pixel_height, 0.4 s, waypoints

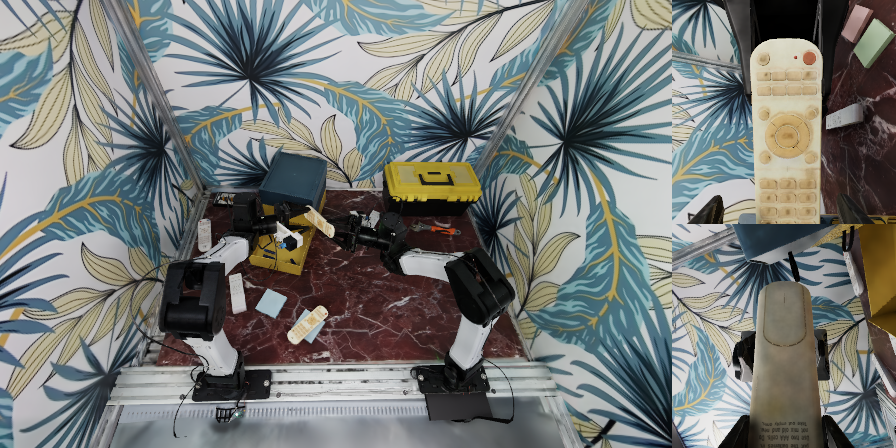R 18 676 490, -97 1 25, -7 95 -32, 43. L -57 676 521, 93 16 34, -5 95 -30, 66. Camera 901, 4 80 60, 100 -5 0

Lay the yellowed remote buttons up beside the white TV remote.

R330228226500500499457 L314219217499498501501
